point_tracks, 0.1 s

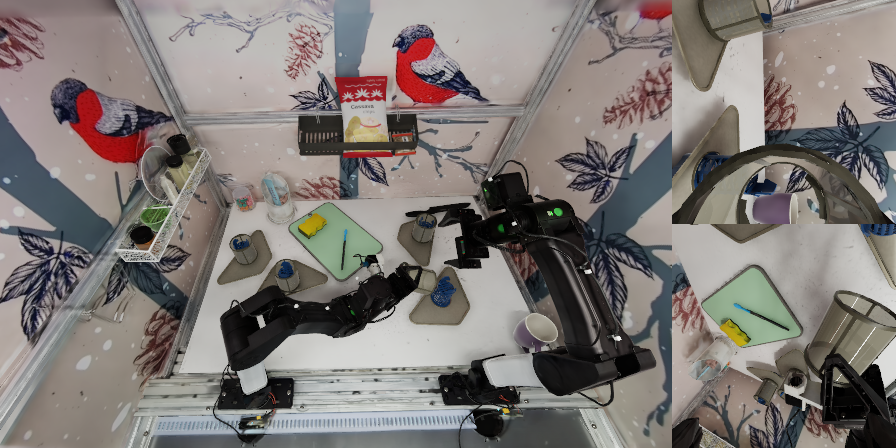R 276 49 683, -39 25 89, 5 97 -25, 88. L 215 151 777, 77 -35 53, 26 -59 -77, 77. Camera 880, -2 -65 -76
0: (488.4, 232.8, 0.576)
1: (442.7, 222.6, 0.696)
2: (449.3, 264.8, 0.669)
10: (382.7, 297.5, 0.714)
11: (419.7, 269.1, 0.740)
12: (403.6, 283.9, 0.814)

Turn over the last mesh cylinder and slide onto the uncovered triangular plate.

0: (488.4, 232.8, 0.577)
1: (442.7, 222.4, 0.696)
2: (449.3, 265.0, 0.669)
10: (382.7, 283.4, 0.717)
11: (414.7, 247.5, 0.725)
12: (414.1, 267.4, 0.787)
